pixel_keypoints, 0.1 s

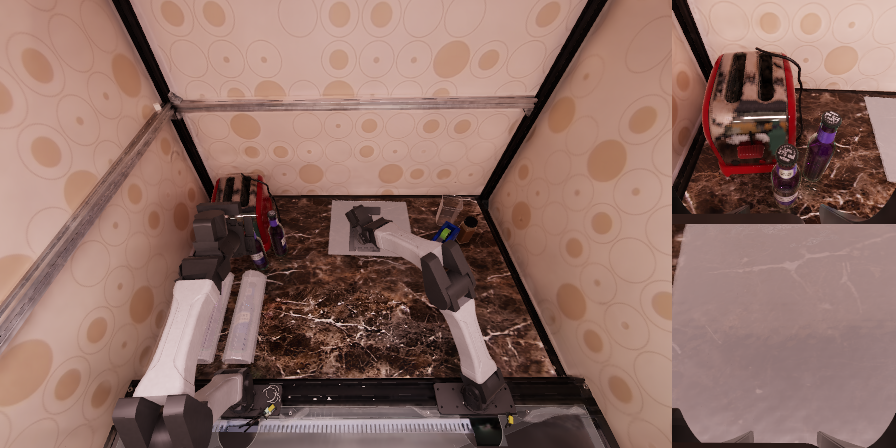R 100 93 1038, 3 7 100, 100 3 -3, 55. L -263 50 787, -5 -34 94, 100 -5 3, 61. Camera 876, 0 -64 -77

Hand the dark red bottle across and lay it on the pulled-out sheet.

R530541502516539502539540501 L394555521420525518394527518
